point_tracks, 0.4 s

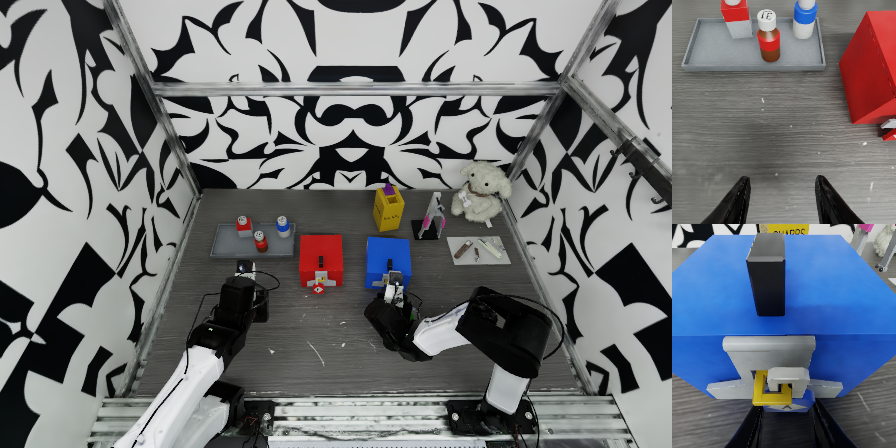R 154 196 944, 8 -44 90, 100 8 -5, 31. L -214 188 851, -2 -14 99, 100 0 2, 46. Camera 892, 1 -63 -78
0: (392.3, 320.4, 0.837)
1: (380.3, 290.6, 0.946)
2: (398.1, 292.2, 0.943)
10: (241.9, 315.2, 0.732)
11: (266.9, 295.8, 0.851)
12: (241.6, 296.0, 0.850)

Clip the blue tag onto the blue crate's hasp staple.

0: (392.6, 322.3, 0.846)
1: (380.7, 292.6, 0.955)
2: (396.5, 294.0, 0.953)
10: (241.9, 315.2, 0.732)
11: (266.9, 295.9, 0.851)
12: (241.6, 296.0, 0.850)
